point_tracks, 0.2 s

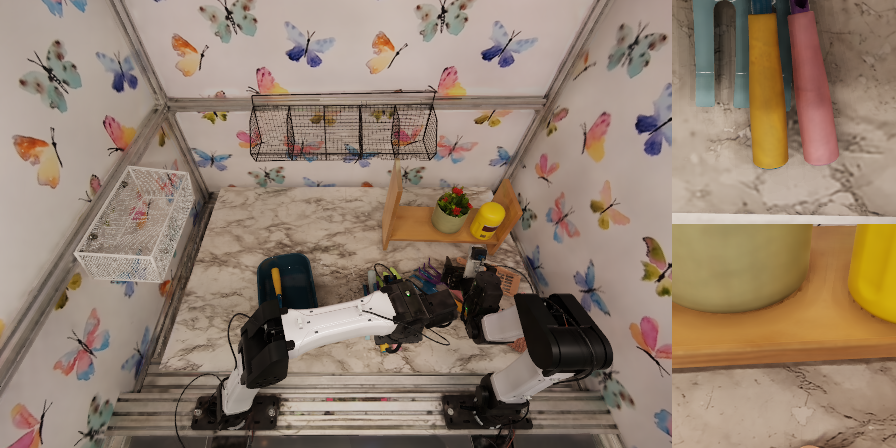R 381 114 922, 13 -58 81, 99 8 -10, 93. L 137 256 743, 5 42 91, 100 -6 -2, 51. Camera 894, -1 -62 -79
0: (472.9, 292.7, 0.825)
1: (444.2, 260.5, 0.928)
2: (483.6, 263.9, 0.916)
10: (400.0, 324.6, 0.635)
11: (407.8, 329.9, 0.743)
12: (378.1, 331.6, 0.744)

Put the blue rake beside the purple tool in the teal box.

10: (399.3, 325.7, 0.642)
11: (404.4, 330.1, 0.753)
12: (374.9, 331.6, 0.751)
